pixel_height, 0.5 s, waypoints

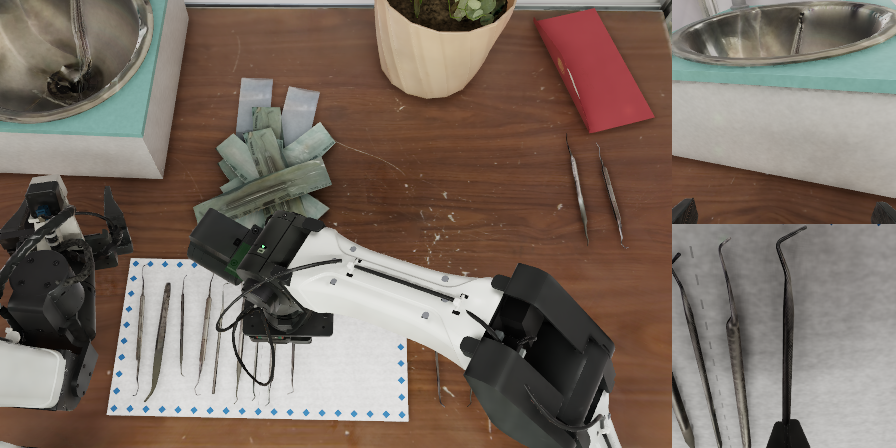R -44 805 203, 1 100 -2, 100 -1 -1, 3. L -331 753 354, -23 21 95, 97 10 21, 92. Camera 850, 1 92 40, 100 -1 0

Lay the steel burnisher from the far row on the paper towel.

R289334032501502501497 L069202097
